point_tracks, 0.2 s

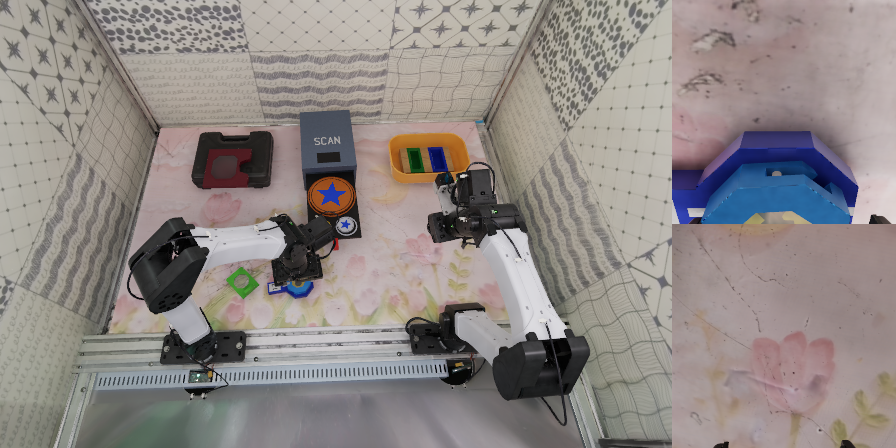R 254 4 875, -12 4 99, 97 -20 12, 46. L -96 143 954, 1 48 88, 98 -16 7, 74. Camera 941, 0 -49 -87
0: (464.0, 223.5, 0.756)
1: (427.9, 228.5, 0.871)
2: (453.4, 222.9, 0.879)
10: (294.6, 260.5, 0.848)
11: (317.4, 275.1, 0.957)
12: (282.0, 281.2, 0.950)

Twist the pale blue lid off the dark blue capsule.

0: (464.0, 223.5, 0.756)
1: (427.9, 228.6, 0.871)
2: (453.5, 223.0, 0.879)
10: (294.5, 263.9, 0.859)
11: (316.1, 278.9, 0.968)
12: (280.6, 284.7, 0.959)
